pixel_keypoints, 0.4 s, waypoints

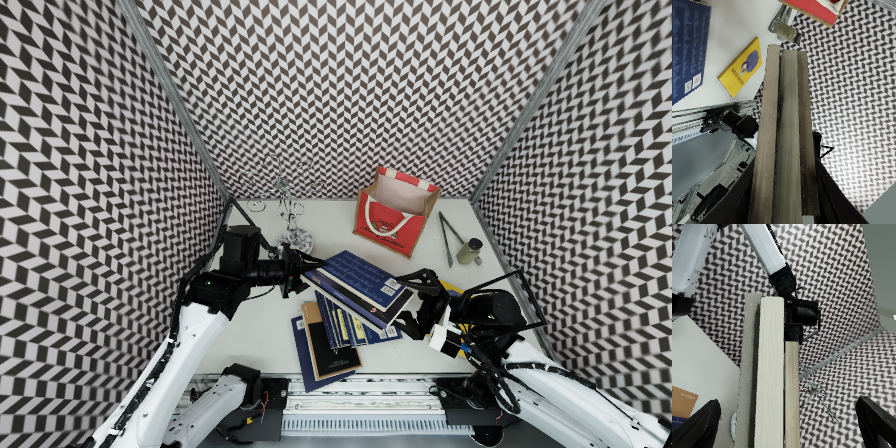R 124 159 488, -98 -17 -11, 20 -90 -37, 93. L -37 109 552, 91 4 41, 20 -91 -37, 34. Camera 796, -1 -63 -78

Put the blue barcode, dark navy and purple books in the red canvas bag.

R612628507552649508568582511 L433572506486565507485577485
